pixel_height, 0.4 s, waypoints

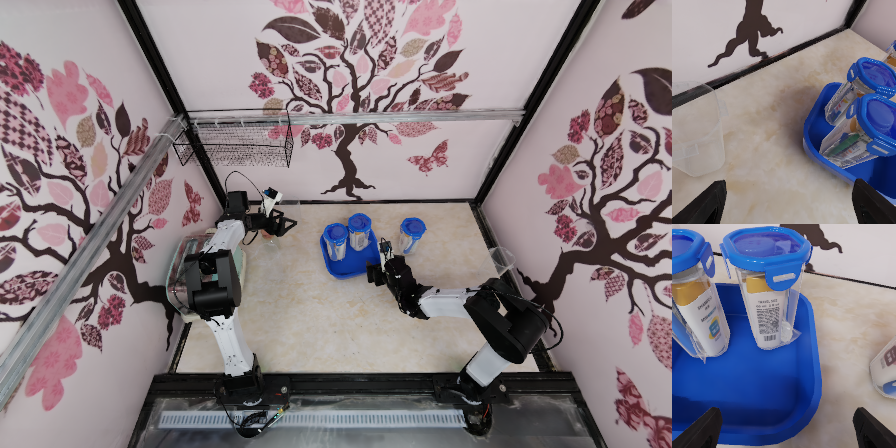R 133 807 497, -24 43 87, 96 -3 27, 84. L -194 735 631, 71 48 51, 67 -24 -71, 83. Camera 910, -2 77 63, 100 2 0

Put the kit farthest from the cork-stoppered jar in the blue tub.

R422250118507519504501 L287219176500500500501
